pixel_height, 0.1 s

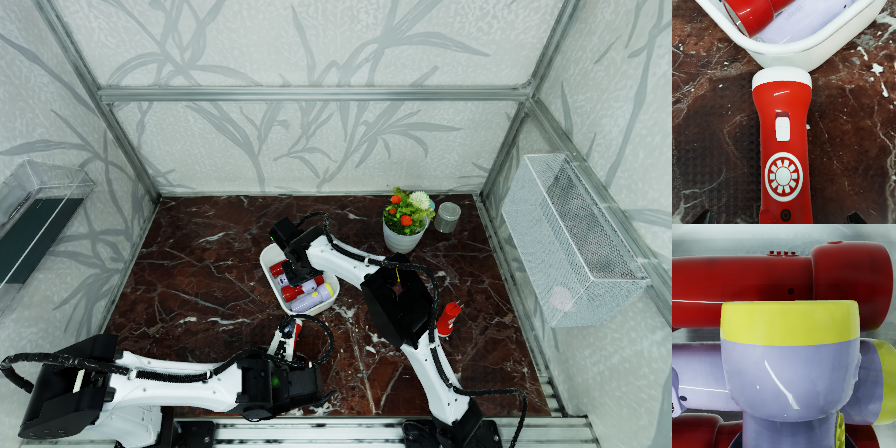R -95 820 505, -11 94 32, 89 -5 46, 36. L -125 793 277, 0 71 70, 97 16 -16, 60. Camera 880, 0 77 64, 100 1 0

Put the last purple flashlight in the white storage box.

R301275056499497505515 L283354087500500500501
